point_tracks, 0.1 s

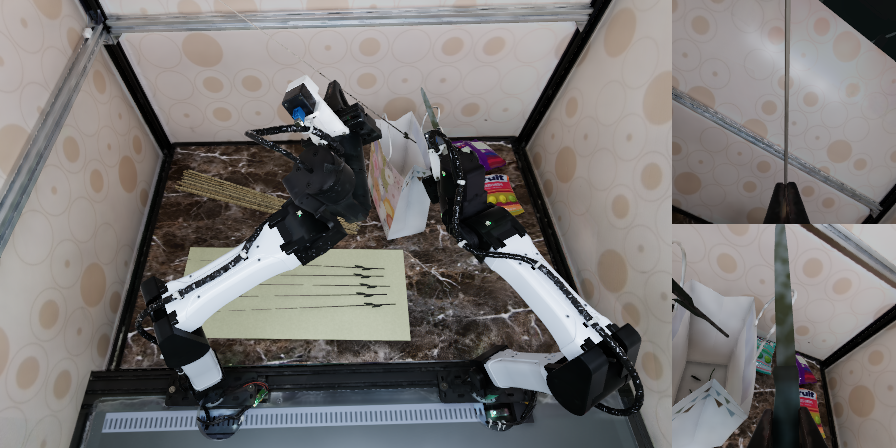R 231 -132 838, 11 -63 77, 88 -30 -37, 17. L -1 -199 605, -11 -94 32, 84 -26 -48, 1. Camera 985, 0 -53 -85
0: (454.1, 193.5, 0.746)
1: (438.7, 163.6, 0.845)
2: (456.4, 157.2, 0.831)
10: (344.6, 162.5, 0.567)
11: (341.1, 87.9, 0.600)
12: (329.5, 93.7, 0.610)

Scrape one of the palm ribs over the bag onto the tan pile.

0: (446.2, 194.4, 0.748)
1: (437.8, 161.3, 0.841)
2: (447.3, 158.2, 0.833)
10: (362.9, 155.1, 0.579)
11: (360.7, 78.2, 0.602)
12: (348.5, 82.5, 0.610)
